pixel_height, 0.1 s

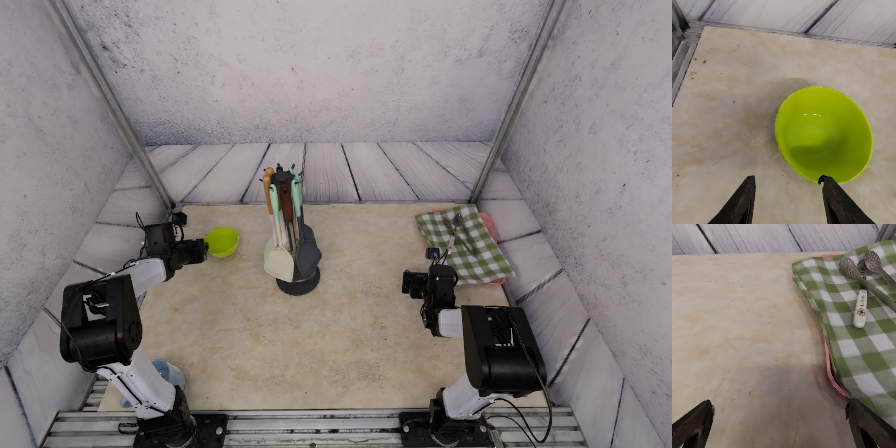R 258 824 538, 4 50 87, 100 -1 -5, 89. L -428 795 618, 5 65 76, 99 -12 4, 46. Camera 891, 0 74 67, 100 0 0

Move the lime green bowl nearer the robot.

L199247085482507489499
